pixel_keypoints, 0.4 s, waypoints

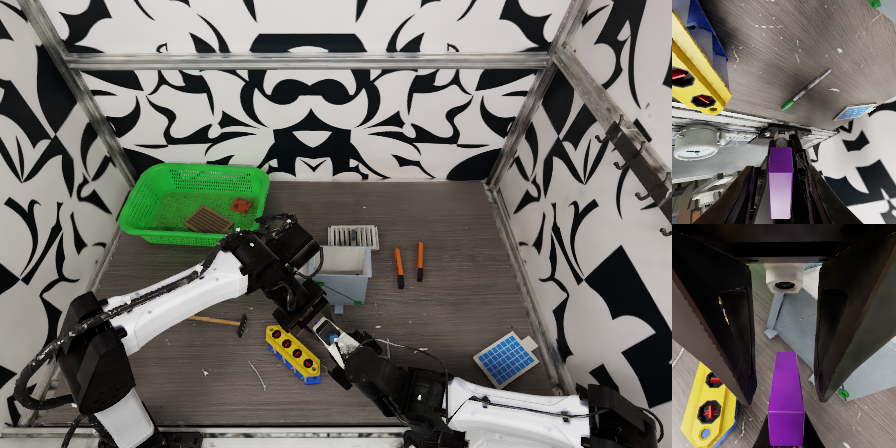R -6 230 766, -53 -29 80, 69 -69 21, 8. L -27 207 753, 53 69 50, 71 -68 20, 36. Camera 884, 1 -62 -79

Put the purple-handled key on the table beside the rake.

R532723499493675500501665498 L452601499496641499479669500
